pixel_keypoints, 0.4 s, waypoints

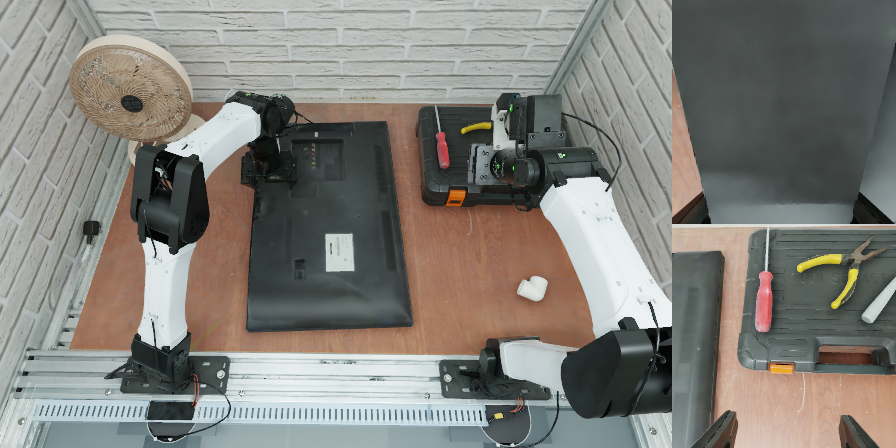R 285 -114 751, 3 -19 98, 100 0 -3, 59. L -148 -91 947, -1 47 88, 100 -3 2, 73. Camera 824, -1 -50 -86

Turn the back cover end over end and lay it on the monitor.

R678413500630409500675409500 L389346304427397327403402338
